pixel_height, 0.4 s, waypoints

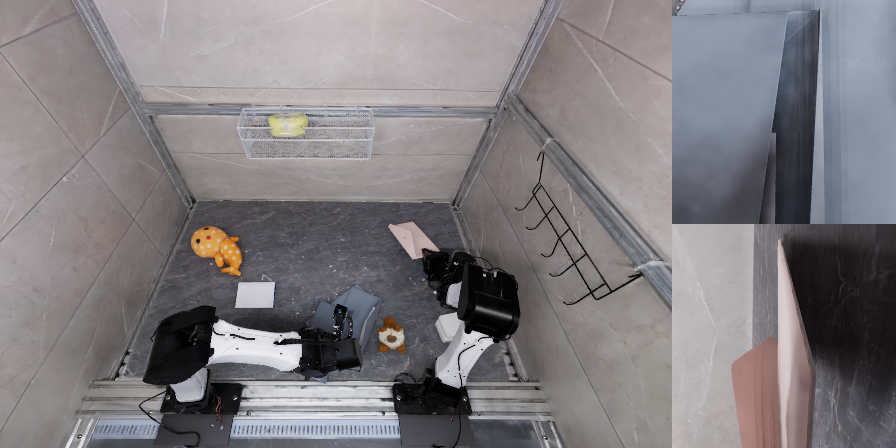R 321 822 571, -24 34 91, 8 94 -33, 16. L 5 837 275, 19 82 53, 94 1 -35, 50. Camera 894, 1 76 65, 100 -1 0

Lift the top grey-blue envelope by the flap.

R424255059486500497539 L336342046499502500460
